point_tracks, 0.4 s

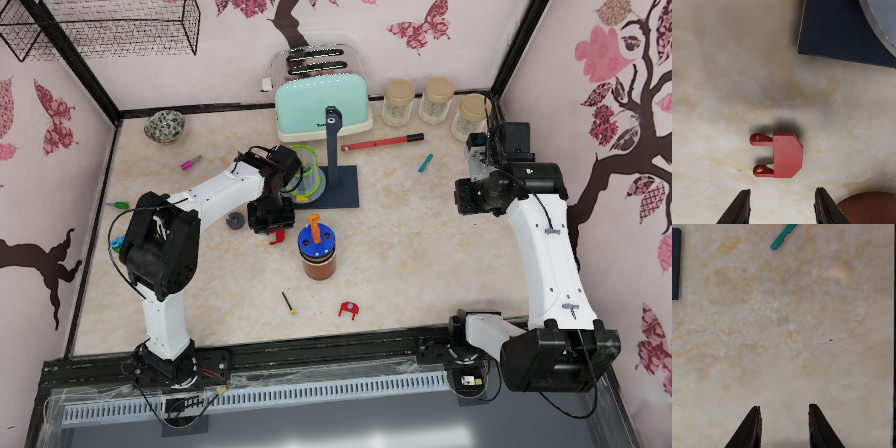R 274 -52 807, -2 4 100, 100 -9 3, 32. L -146 13 963, 0 46 89, 99 -15 7, 39. Camera 915, -1 -45 -89
0: (494.0, 191.8, 0.687)
1: (456.6, 200.0, 0.806)
2: (481.6, 197.6, 0.808)
10: (268.8, 204.6, 0.856)
11: (288.4, 227.6, 0.965)
12: (264.4, 231.3, 0.960)

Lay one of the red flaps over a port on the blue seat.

0: (494.0, 191.8, 0.687)
1: (456.6, 200.0, 0.806)
2: (481.7, 197.7, 0.808)
10: (269.0, 205.1, 0.857)
11: (289.2, 227.9, 0.966)
12: (264.9, 231.7, 0.962)
